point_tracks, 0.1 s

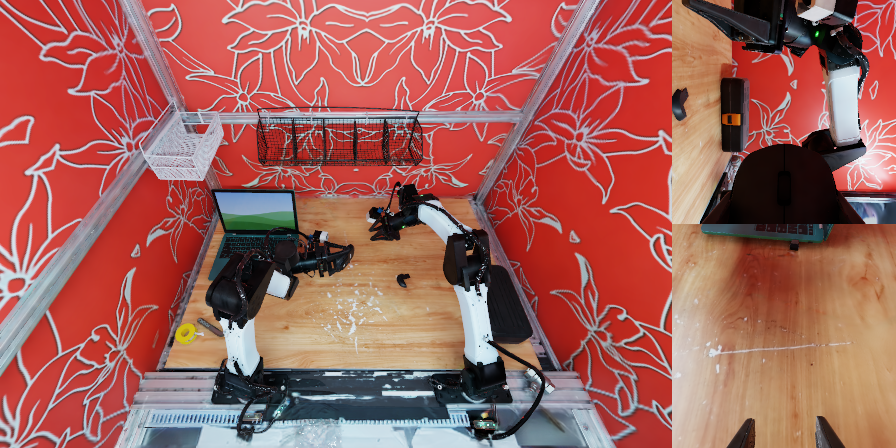R 136 37 994, -76 41 51, -4 -80 59, 34. L 28 98 840, 98 -16 8, -6 -69 -72, 58. Camera 870, 0 -65 -76
0: (401.8, 220.3, 0.933)
1: (373.9, 240.2, 0.978)
2: (372.1, 228.1, 1.010)
10: (306.6, 262.3, 0.830)
11: (344.7, 247.7, 0.811)
12: (345.5, 263.1, 0.868)

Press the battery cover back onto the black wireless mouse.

0: (414.5, 227.0, 0.889)
1: (393.8, 253.6, 0.946)
2: (389.5, 241.2, 0.980)
10: (306.7, 262.3, 0.830)
11: (344.9, 252.0, 0.826)
12: (345.3, 259.3, 0.853)
